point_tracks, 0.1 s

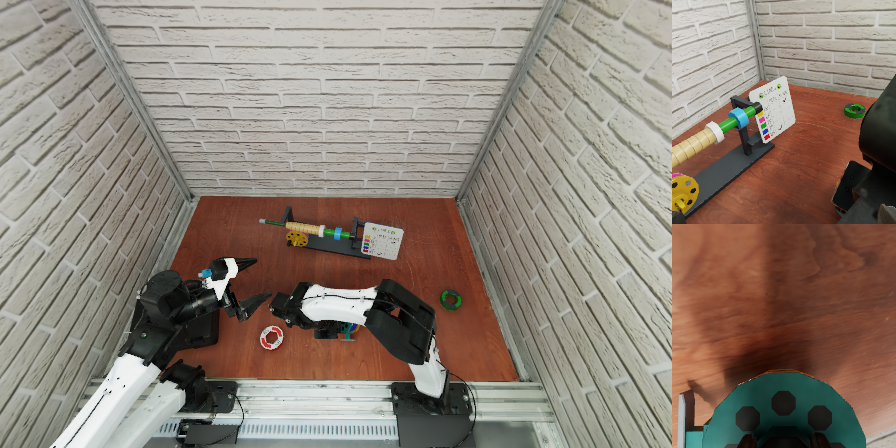R 6 279 829, 39 32 86, -1 -94 35, 28. L -181 127 663, 86 -32 40, 49 72 -48, 92. Camera 881, 0 -63 -78
0: (319.9, 317.9, 0.726)
1: (338.2, 328.2, 0.821)
2: (338.0, 311.0, 0.837)
10: (205.0, 300.0, 0.615)
11: (267.6, 298.6, 0.635)
12: (250.3, 259.3, 0.690)

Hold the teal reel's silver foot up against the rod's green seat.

0: (319.9, 318.0, 0.726)
1: (338.2, 326.5, 0.822)
2: (338.1, 312.7, 0.836)
10: (204.6, 299.1, 0.613)
11: (267.5, 296.9, 0.633)
12: (249.4, 257.2, 0.686)
